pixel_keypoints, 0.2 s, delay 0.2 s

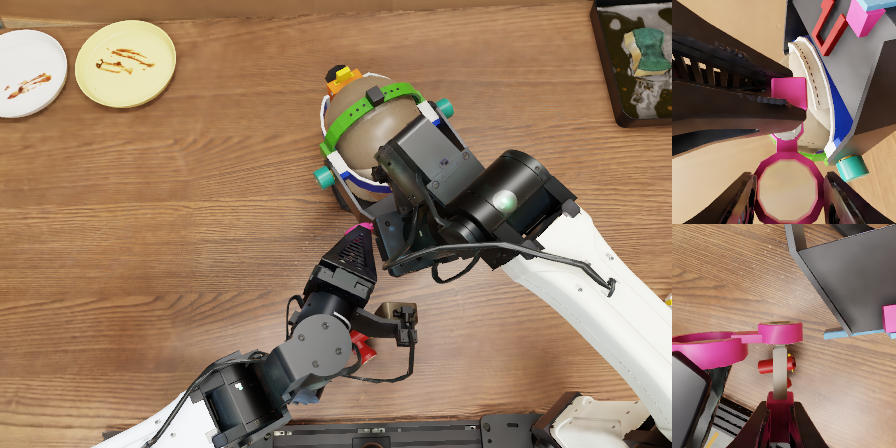R 71 30 674, -28 22 93, 91 -24 33, 11. L 26 23 678, 36 -78 51, -20 46 86, 33. Camera 888, -3 -33 -94

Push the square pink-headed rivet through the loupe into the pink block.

R605502500552539503567533497 L484659499519533479524522521
